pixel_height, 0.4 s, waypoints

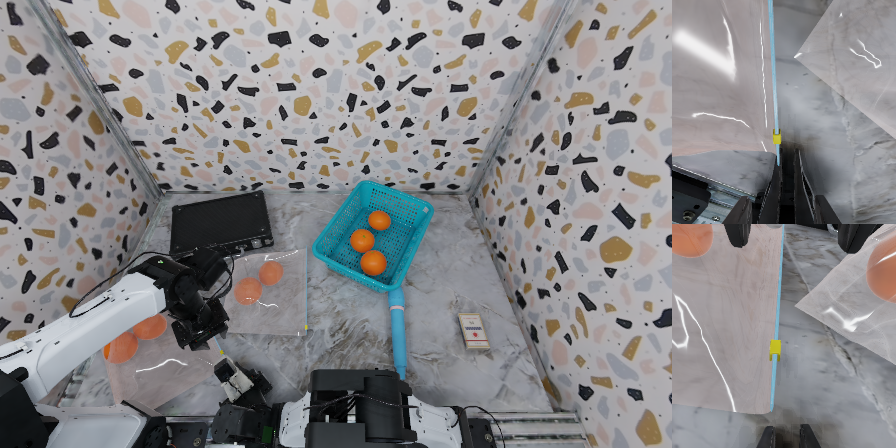R -224 780 194, -55 38 74, 78 -9 62, 13. L -260 695 236, 10 99 -10, 80 -2 61, 31. Camera 792, 2 77 64, 100 -2 0

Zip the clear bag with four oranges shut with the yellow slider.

R243358083491502503501 L205331132509500510519
